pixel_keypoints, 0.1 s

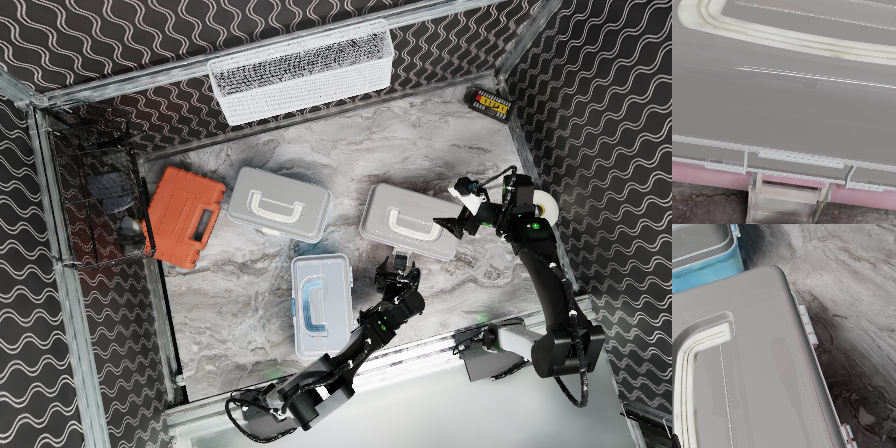R 278 -46 1080, -73 -21 65, 51 -80 31, 92. L 175 108 1174, 25 -71 66, 97 18 -17, 65. Camera 1246, 0 -17 -98

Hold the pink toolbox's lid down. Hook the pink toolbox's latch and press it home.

R648480514594504514609443511 L556613516578568520547555513
